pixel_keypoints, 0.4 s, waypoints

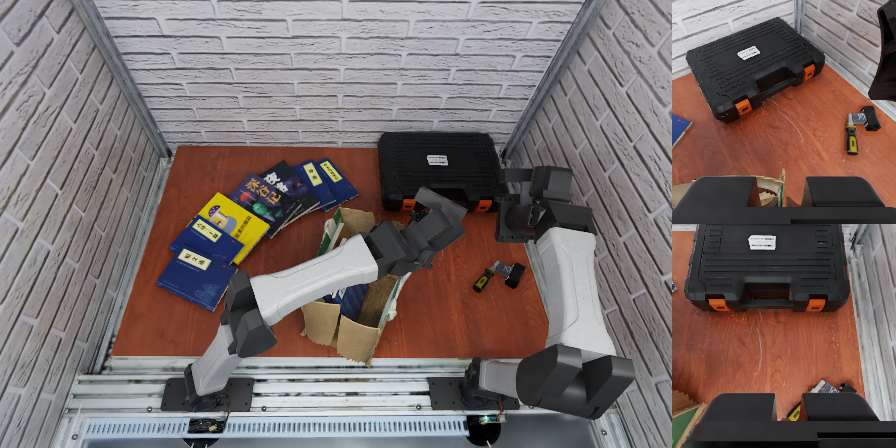R 370 29 829, -1 -5 100, 100 1 1, 0. L 183 53 795, 41 -20 89, 83 49 -27, 6. Camera 928, 1 -54 -84

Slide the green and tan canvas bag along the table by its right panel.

R688526500 L581570497598543494591536492
